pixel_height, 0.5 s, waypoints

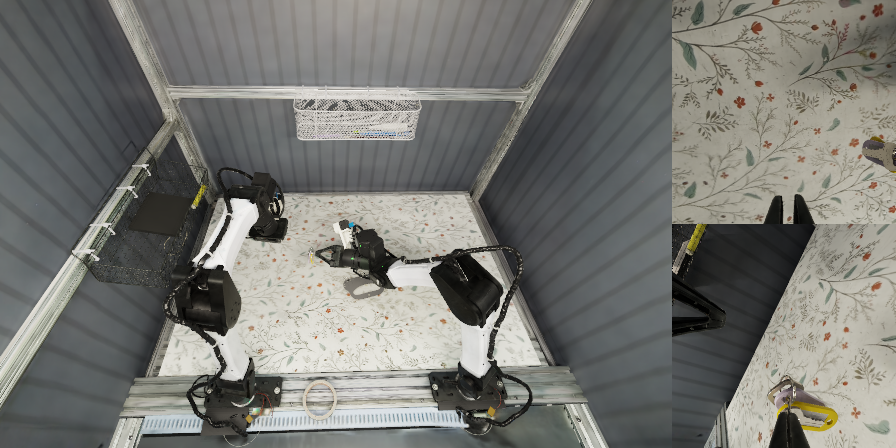R -46 740 477, -92 24 30, 36 80 47, 1. L -176 694 497, 12 97 20, 98 -9 -16, 9. Camera 876, 1 78 63, 100 -1 0

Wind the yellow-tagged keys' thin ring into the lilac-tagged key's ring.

R341252152522509474499 L291243171496494499506
